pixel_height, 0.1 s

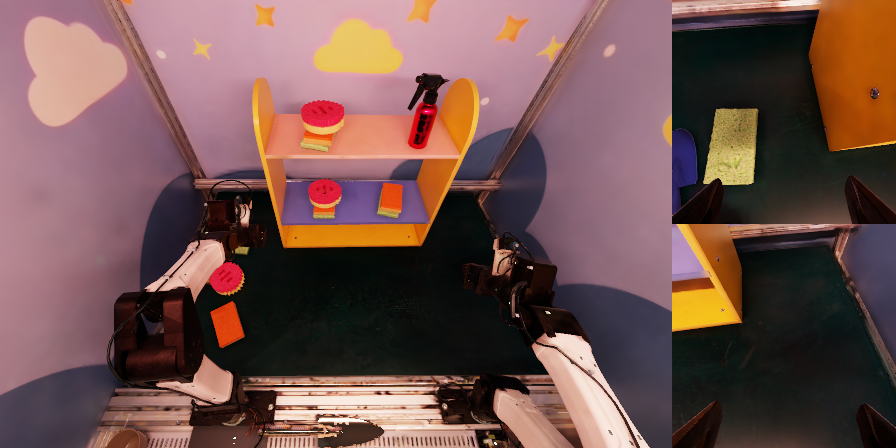R 406 623 345, 11 62 78, 99 0 -14, 97. L -264 659 502, 6 71 70, 100 0 -9, 86. Camera 799, 1 78 63, 100 -1 0

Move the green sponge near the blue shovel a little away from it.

R484271176500500500501 L247232117485503501499
